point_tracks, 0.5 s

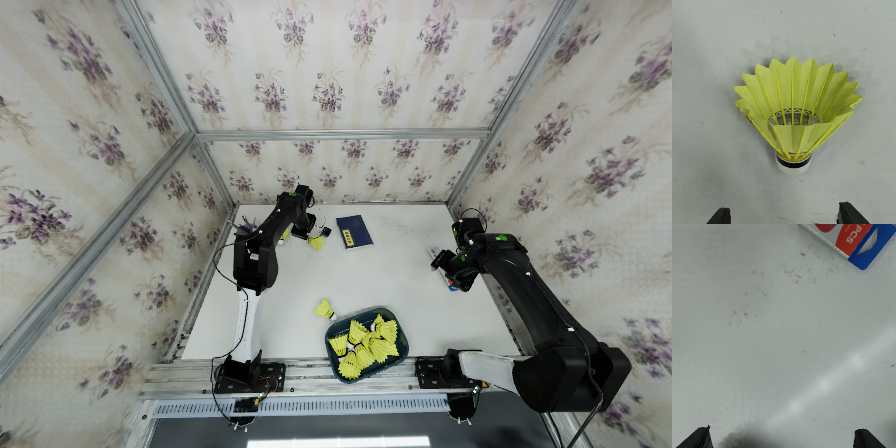R 351 168 682, -1 49 87, 72 61 -34, 67. L -121 38 899, 9 46 88, -34 85 -40, 50. Camera 791, 1 -65 -76
0: (464.1, 263.9, 0.578)
1: (432.6, 266.9, 0.697)
2: (456.4, 285.5, 0.668)
10: (300.9, 219.4, 0.793)
11: (304.3, 240.0, 0.885)
12: (310.8, 225.8, 0.913)

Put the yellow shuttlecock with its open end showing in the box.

0: (464.1, 263.9, 0.578)
1: (432.5, 266.7, 0.697)
2: (456.5, 285.5, 0.668)
10: (302.1, 224.4, 0.831)
11: (304.8, 244.2, 0.921)
12: (311.6, 230.8, 0.950)
